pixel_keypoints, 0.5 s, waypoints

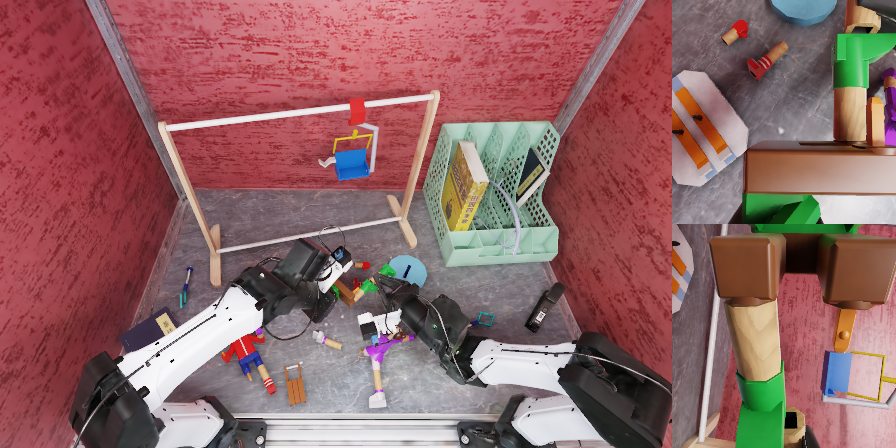R 99 128 802, -61 -56 56, -11 -63 -76, 16. L -18 160 782, 41 23 88, 69 56 -46, 24. Camera 890, 2 -63 -77

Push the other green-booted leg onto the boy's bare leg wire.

R586629501545578486545571500 L465601498496610505489601491
